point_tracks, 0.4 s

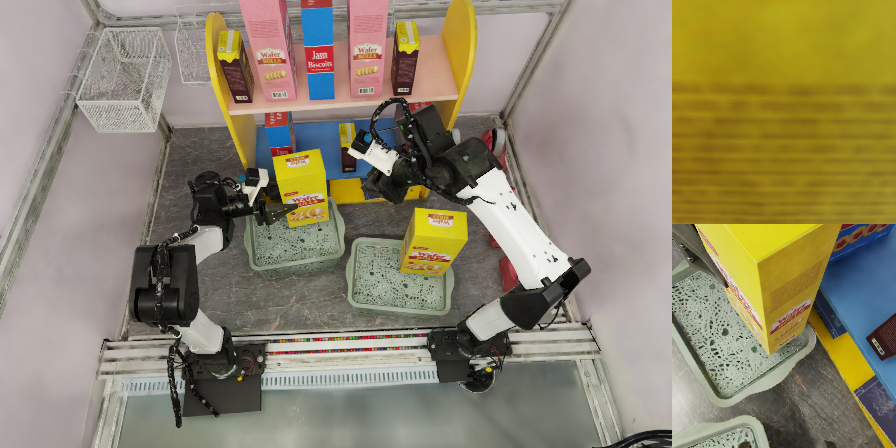R 71 -89 794, -60 8 80, 41 -82 39, 32. L -112 -68 915, 98 -19 11, 22 85 -47, 57. Camera 992, -2 -47 -88
0: (413.3, 170.8, 0.699)
1: (365.2, 191.5, 0.784)
2: (374.4, 172.4, 0.805)
10: (240.0, 205.0, 0.901)
11: (292.4, 209.2, 0.896)
12: (287.3, 183.1, 0.933)

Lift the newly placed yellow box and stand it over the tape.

0: (414.2, 171.4, 0.697)
1: (365.6, 193.4, 0.781)
2: (374.0, 174.3, 0.801)
10: (244.6, 208.8, 0.918)
11: (295.5, 212.1, 0.914)
12: (291.7, 189.8, 0.945)
